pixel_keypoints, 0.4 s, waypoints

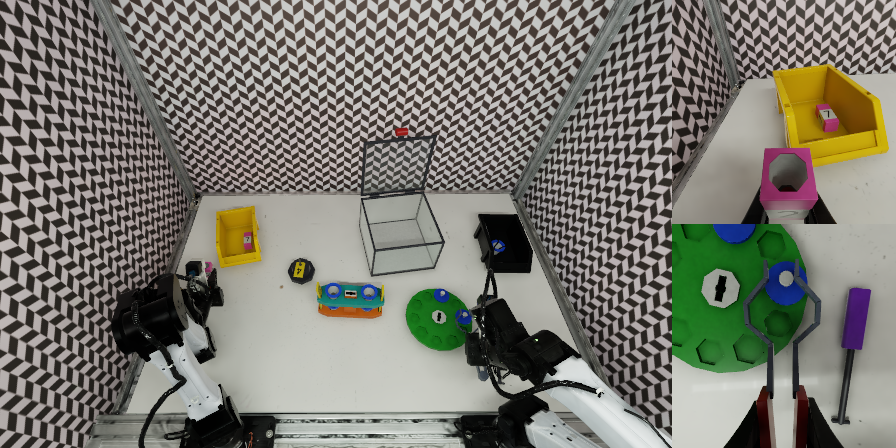R 330 287 797, 3 27 96, 100 3 -4, 27. L -346 135 934, -5 -63 77, 100 0 6, 23. Camera 886, -1 -63 -77

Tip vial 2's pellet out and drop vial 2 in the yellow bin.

R662690500630683500650684500 L370619457390578479378581483
